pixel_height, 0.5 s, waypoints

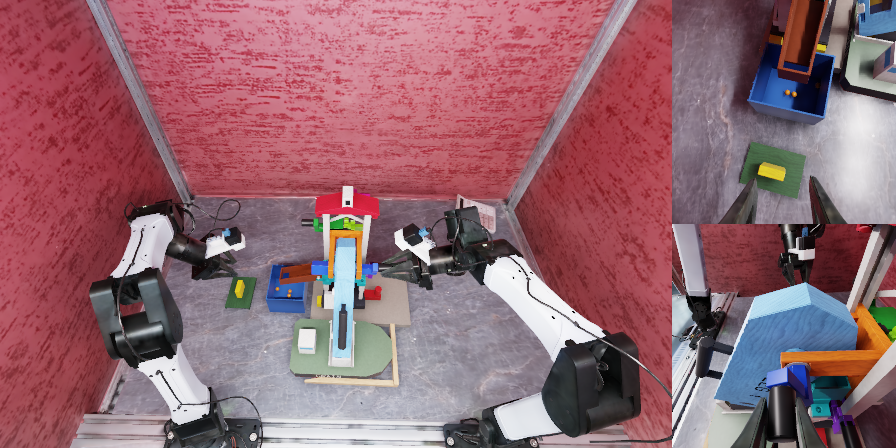R 117 636 409, -93 35 4, 5 3 100, 19. L -261 731 473, 60 79 12, 21 -1 -98, 38. Camera 898, 0 76 65, 100 -1 0

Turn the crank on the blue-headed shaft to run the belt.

R387268263500500500522 L231267167500500500499
